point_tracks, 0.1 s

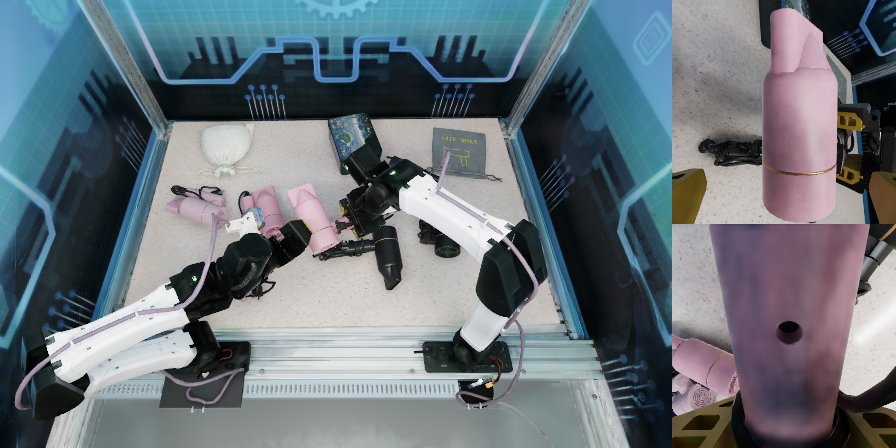R 36 -5 906, -34 32 89, 46 88 -14, 42. L -97 29 821, 45 -43 78, 66 -43 -62, 89. Camera 943, 0 -50 -87
0: (372.4, 203.3, 0.799)
1: (345.2, 210.4, 0.910)
2: (357.1, 233.1, 0.901)
10: (257.2, 266.0, 0.727)
11: (306.7, 226.5, 0.787)
12: (276.9, 247.3, 0.854)

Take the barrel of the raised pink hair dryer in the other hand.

0: (372.4, 203.3, 0.799)
1: (349.2, 218.0, 0.907)
2: (353.1, 225.4, 0.904)
10: (265.5, 255.3, 0.739)
11: (315.3, 219.7, 0.801)
12: (285.0, 241.0, 0.868)
